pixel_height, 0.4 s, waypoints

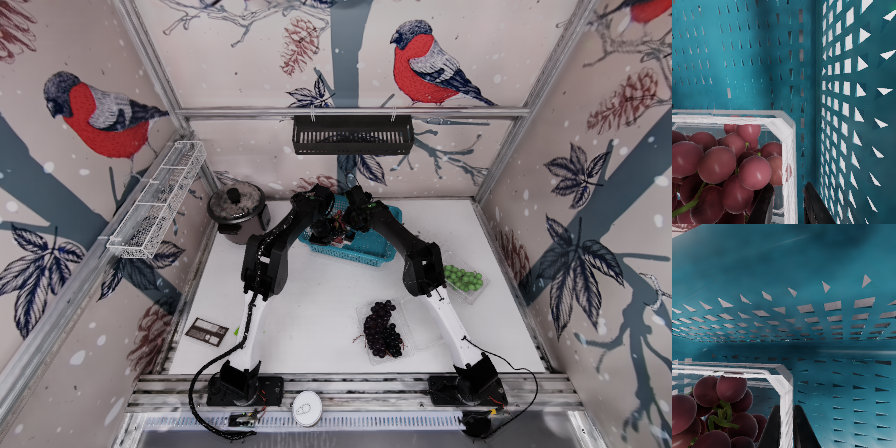R 56 827 697, -20 82 53, 88 39 -28, 6. L -27 809 588, 26 96 12, -31 20 -93, 18. Camera 880, 0 77 64, 100 0 0

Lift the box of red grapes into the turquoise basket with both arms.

R351222053500500500498 L328243065499497502501
